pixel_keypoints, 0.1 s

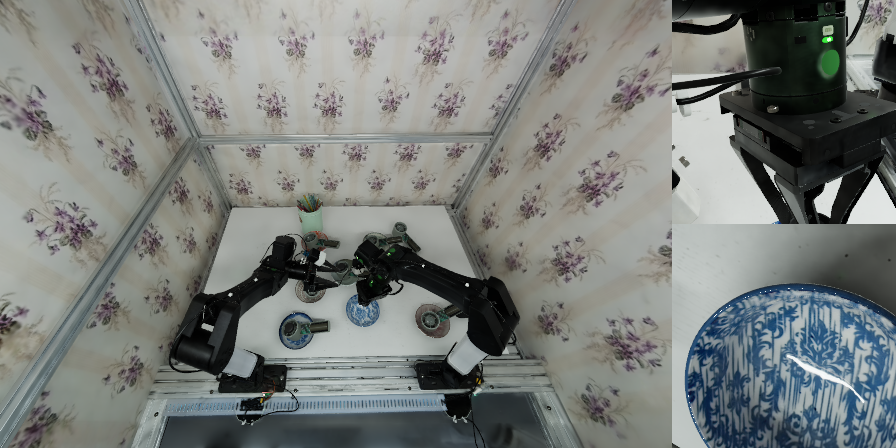R 98 252 806, -25 69 67, 86 -15 48, 31. L -4 166 759, 98 18 1, -12 72 -68, 47. Camera 896, 1 -65 -76

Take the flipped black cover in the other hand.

R551578487526605487530605472 L469569501505590503507566494
